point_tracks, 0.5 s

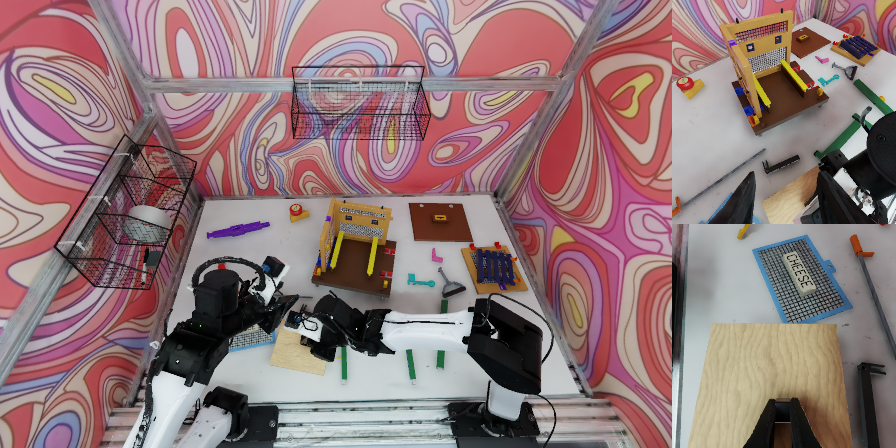R -78 295 820, -69 35 64, 18 -77 62, 12. L -109 151 711, 56 -18 81, 76 49 -42, 42. Camera 905, -1 -63 -77
0: (337.8, 334.0, 0.743)
1: (303.7, 346.4, 0.810)
2: (306.7, 334.1, 0.830)
10: (243.1, 315.1, 0.614)
11: (296.5, 300.9, 0.697)
12: (276.7, 284.6, 0.724)

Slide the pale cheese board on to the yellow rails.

0: (359.8, 306.2, 0.765)
1: (325.8, 318.1, 0.837)
2: (327.4, 310.9, 0.850)
10: (243.0, 315.1, 0.614)
11: (296.6, 301.1, 0.697)
12: (276.5, 284.5, 0.724)
